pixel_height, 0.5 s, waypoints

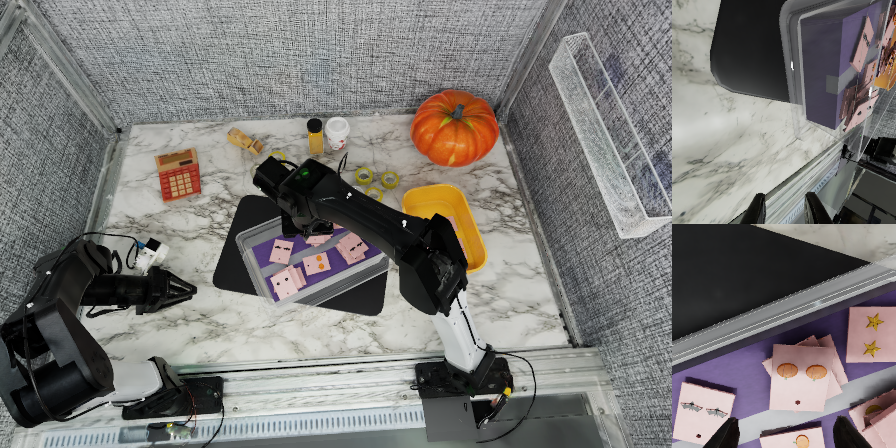R -58 769 405, 0 97 23, 100 -2 9, 53. L -309 788 261, 75 64 17, 62 -77 16, 24. Camera 889, 0 88 48, 100 0 0

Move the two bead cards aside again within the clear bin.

R286268125492466489516 L188293101500500500501
